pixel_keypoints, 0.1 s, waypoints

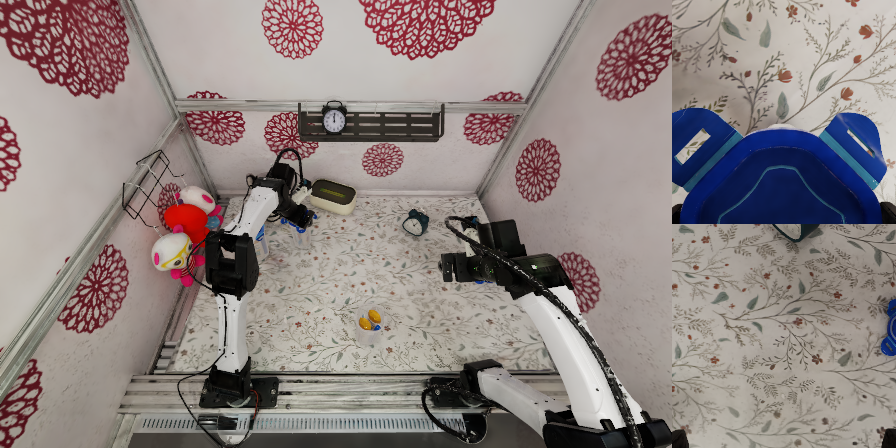R 319 104 718, -5 9 100, 100 -7 5, 92. L -132 -21 973, 22 31 92, 85 41 -34, 93. Camera 879, 0 -64 -77

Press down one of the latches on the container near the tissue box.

R650565500600563500645558500 L448468484477499483448477488
